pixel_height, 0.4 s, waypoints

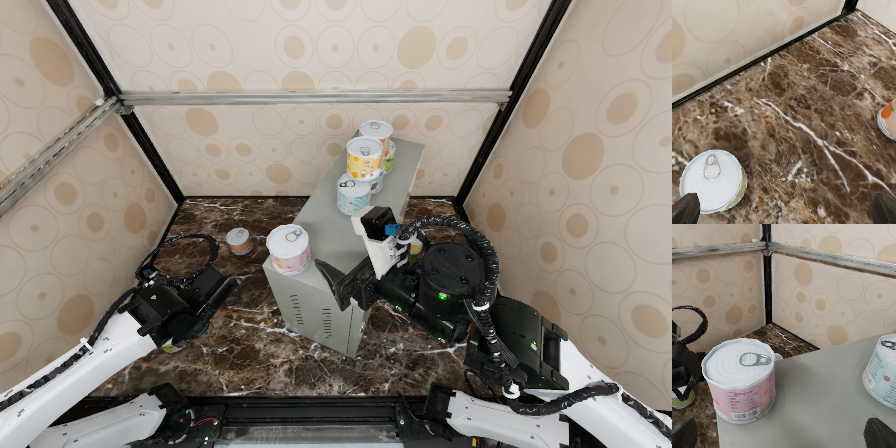R 15 354 249, -68 17 71, 72 -2 69, 97. L -369 602 285, -59 59 56, 64 -9 77, 97. Camera 799, 0 77 64, 100 0 0

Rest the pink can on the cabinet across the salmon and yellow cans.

R335247447500501502501 L167316149494473512501
